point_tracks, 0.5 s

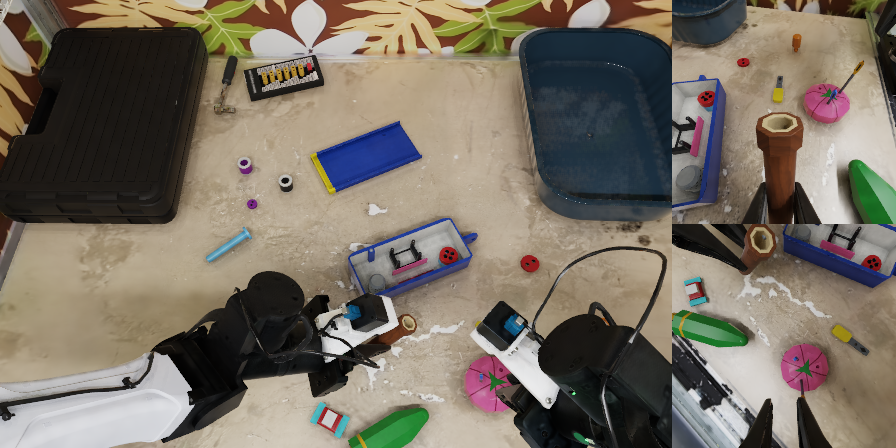R 189 178 542, -30 15 94, 70 -63 33, 17. L 52 144 628, 86 5 51, 23 85 -47, 18. Camera 703, -4 -47 -88
0: (604.4, 414.2, 0.429)
1: (503.6, 404.6, 0.535)
2: (524.4, 378.4, 0.548)
10: (289.7, 348.3, 0.567)
11: (382.3, 355.8, 0.619)
12: (373.8, 325.9, 0.637)

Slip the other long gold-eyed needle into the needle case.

0: (612.0, 430.6, 0.436)
1: (518.0, 412.2, 0.548)
2: (540.9, 387.1, 0.557)
10: (289.7, 348.1, 0.567)
11: (380.7, 350.4, 0.622)
12: (375.2, 331.0, 0.634)
